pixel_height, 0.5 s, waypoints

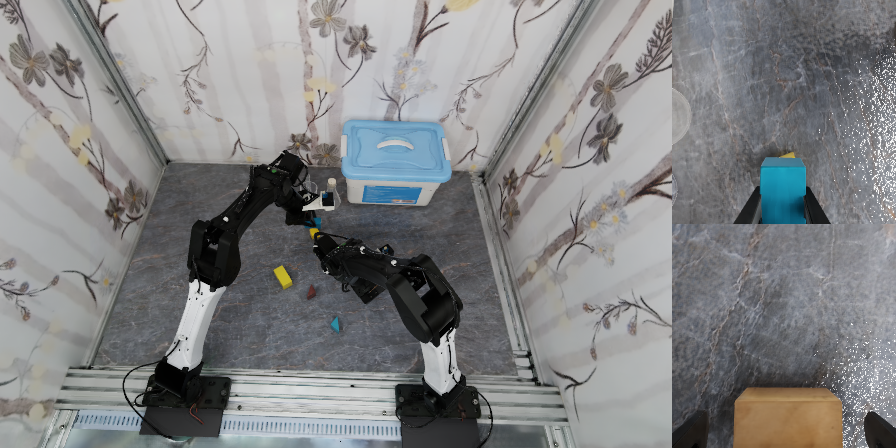R 114 943 421, 42 87 27, 54 0 -84, 94. L -51 894 587, 50 86 0, -2 2 -100, 24. Camera 974, 2 84 54, 100 -2 0

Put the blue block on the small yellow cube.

R369279024499499499500 L314226052496501502489
